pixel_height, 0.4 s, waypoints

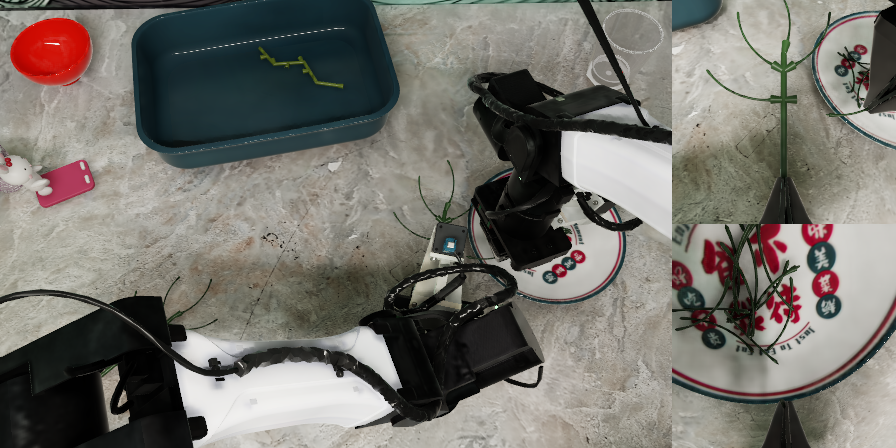R 190 659 294, 0 100 -3, 34 -3 -94, 2. L 101 664 244, 15 69 71, 98 1 -22, 4. Camera 716, -1 89 45, 100 1 0

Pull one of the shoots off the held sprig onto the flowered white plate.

R546245046502498500498 L430295051499500501496
